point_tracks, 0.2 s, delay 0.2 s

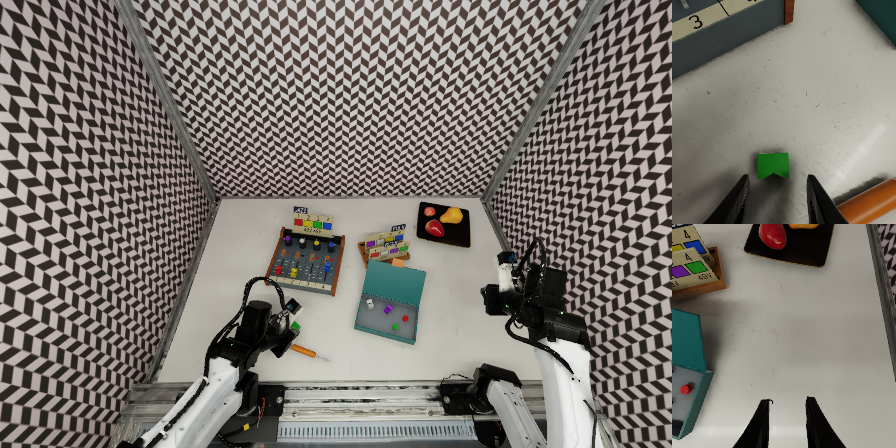R 402 178 751, 0 -2 100, 100 -1 0, 24. L -131 308 842, 45 11 89, 73 53 -43, 40. Camera 879, 0 -64 -77
0: (519.4, 306.0, 0.631)
1: (481.4, 292.0, 0.750)
2: (498.4, 291.8, 0.751)
10: (263.9, 339.0, 0.736)
11: (298.1, 336.2, 0.830)
12: (284.6, 322.1, 0.855)

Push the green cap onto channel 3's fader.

0: (519.4, 306.0, 0.631)
1: (481.5, 292.0, 0.750)
2: (498.5, 291.8, 0.751)
10: (266.6, 337.3, 0.746)
11: (299.5, 333.8, 0.841)
12: (285.5, 320.4, 0.866)
